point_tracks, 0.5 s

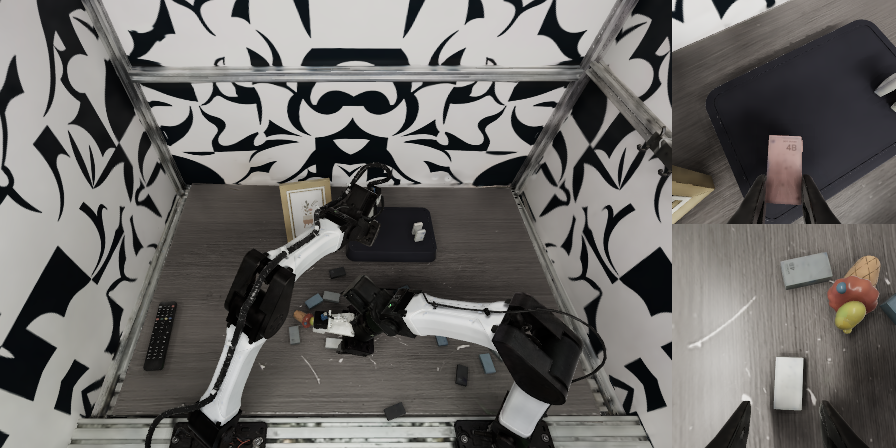R 13 281 870, -51 51 69, 4 -79 62, 46. L 83 13 1006, 31 3 95, 87 39 -30, 23. Camera 900, 1 -62 -79
0: (370.0, 324.2, 0.787)
1: (341.1, 354.1, 0.849)
2: (341.9, 327.0, 0.890)
10: (354.5, 227.4, 0.892)
11: (372.6, 231.5, 1.000)
12: (358.7, 225.5, 1.013)

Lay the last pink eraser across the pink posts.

0: (365.6, 322.3, 0.793)
1: (336.7, 352.8, 0.852)
2: (336.9, 326.0, 0.894)
10: (354.5, 227.4, 0.892)
11: (370.9, 230.8, 1.001)
12: (360.3, 226.2, 1.011)
